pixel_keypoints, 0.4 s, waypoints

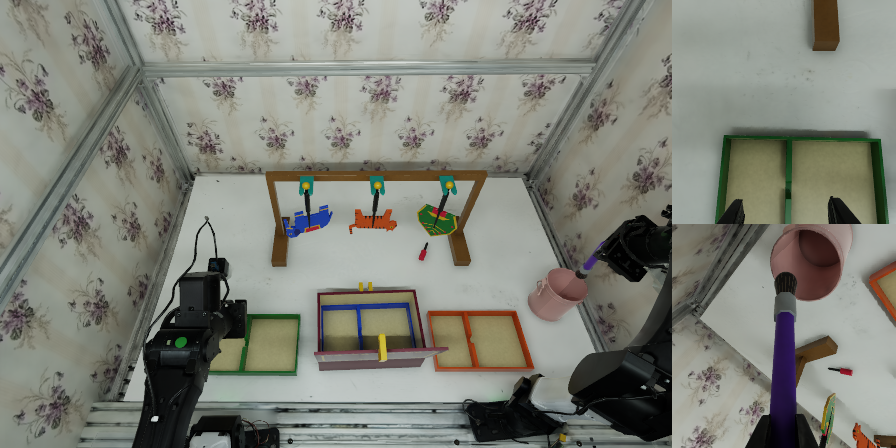R 513 55 704, 1 16 99, -69 72 -11, 15. L -222 179 763, -2 0 100, 100 -1 2, 46. Camera 891, 0 -61 -79

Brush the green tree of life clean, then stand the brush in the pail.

R795561573751561560746571562 L376651501413626500379626502
